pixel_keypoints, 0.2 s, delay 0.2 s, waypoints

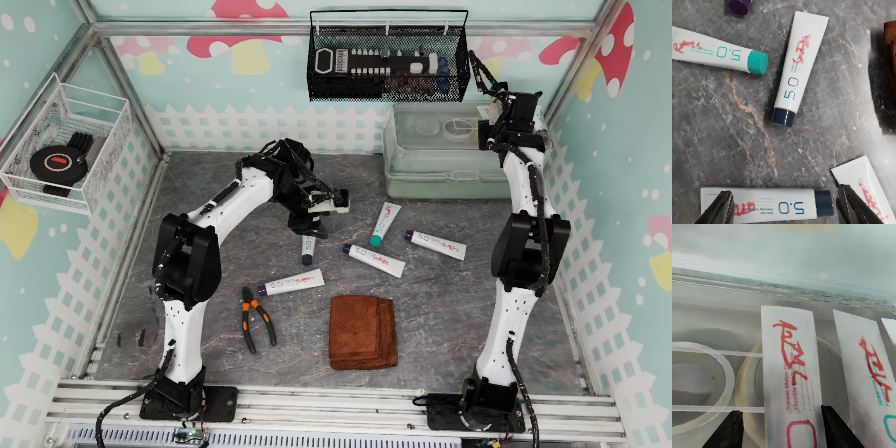R 399 -245 1057, 9 -38 92, 98 -11 -14, 48. L -30 -1 1006, 54 47 70, -10 86 -50, 56. Camera 970, 0 -56 -83

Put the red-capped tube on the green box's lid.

R673361469645350471671345472 L480473538499537528508497533
